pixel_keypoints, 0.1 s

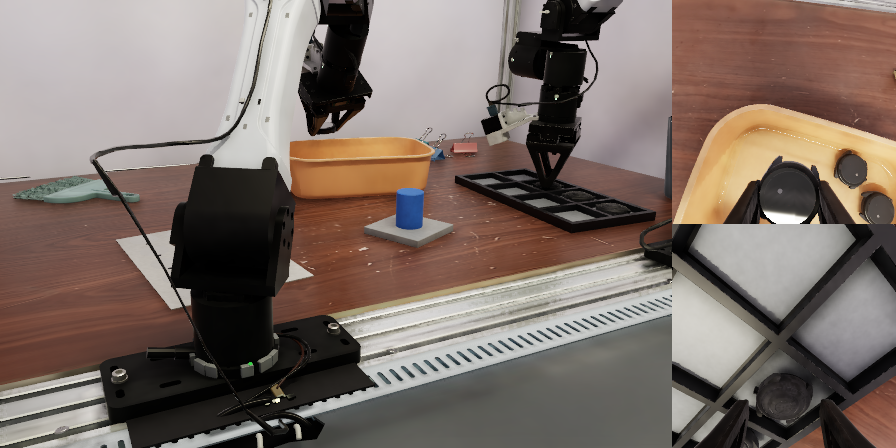R 341 -78 986, -1 94 35, 45 -30 84, 49. L -18 -162 1001, -19 59 79, 88 -25 40, 38. Camera 266, 0 -95 -32

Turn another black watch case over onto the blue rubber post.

R721315500708434502715420498 L496265511491349506465357504
